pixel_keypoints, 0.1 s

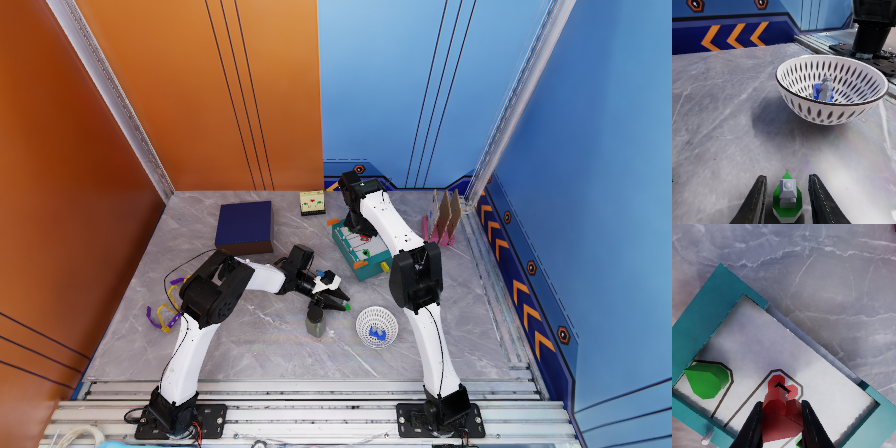R 92 26 987, 16 40 90, 91 29 -29, 25. L 20 231 924, 90 43 -3, -36 71 -60, 30. Camera 879, 0 -65 -76

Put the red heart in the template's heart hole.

R526488501524510499534515502 L470590500503630497510605503
